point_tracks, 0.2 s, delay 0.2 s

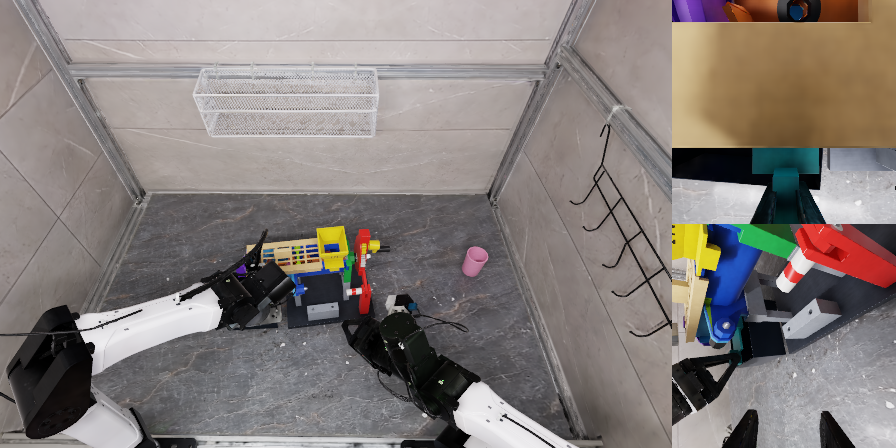R 36 223 774, -57 -14 81, 55 66 51, 40. L -170 192 844, -6 21 98, 99 -11 9, 14. Camera 873, 0 -65 -76
0: (393.2, 355.4, 0.677)
1: (345.4, 323.5, 0.759)
2: (360.4, 338.2, 0.789)
10: (253.2, 309.0, 0.727)
11: (268.7, 307.4, 0.845)
12: (253.9, 309.3, 0.842)

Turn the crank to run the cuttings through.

0: (393.2, 355.4, 0.677)
1: (345.4, 323.5, 0.759)
2: (360.5, 338.3, 0.789)
10: (253.5, 304.6, 0.733)
11: (266.1, 304.0, 0.851)
12: (257.3, 305.1, 0.849)
